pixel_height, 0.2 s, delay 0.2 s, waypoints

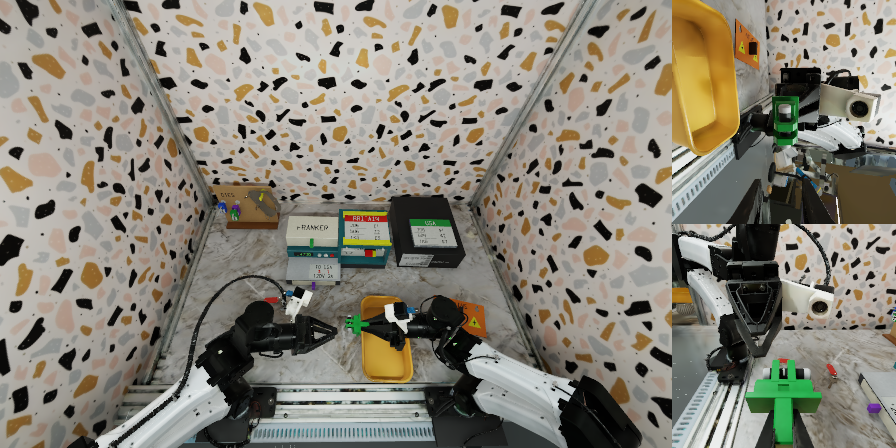R 86 693 238, -100 5 2, 2 0 100, 11. L 0 674 214, 96 24 14, 24 -97 0, 27. Camera 905, 1 78 63, 100 -2 0

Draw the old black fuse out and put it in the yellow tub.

R365326212499501500489 L337319225494523501501
